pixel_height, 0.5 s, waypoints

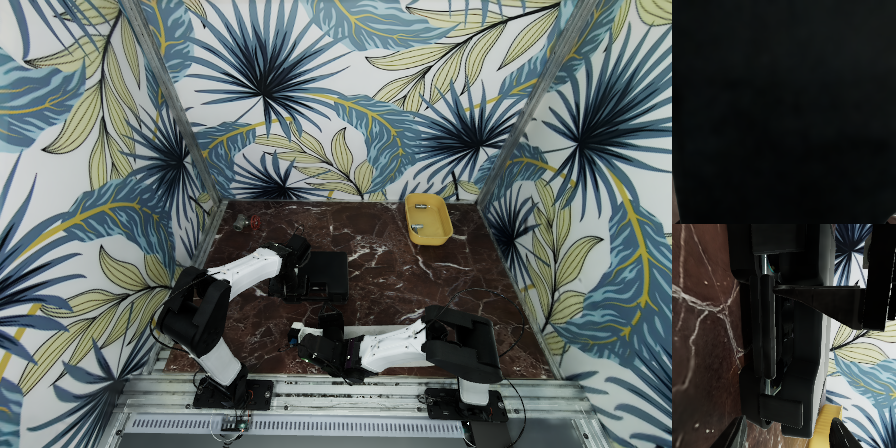R -23 786 350, -18 40 90, 0 -91 41, 47. L -137 815 423, 0 99 10, 100 0 -2, 74. Camera 870, 0 75 66, 100 -1 0

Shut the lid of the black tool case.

R323317072495495503501 L292296047499502500497
